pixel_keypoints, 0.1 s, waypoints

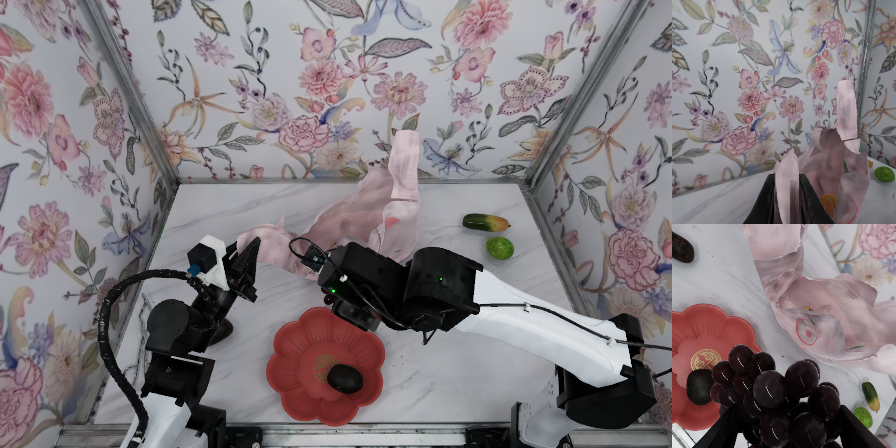R 34 102 646, -24 1 97, 49 -86 12, 69. L -150 32 663, 43 -83 36, 89 34 -30, 17. Camera 868, 0 -64 -77

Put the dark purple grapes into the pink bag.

R559555482510550483542495471 L378619499420530503411524495
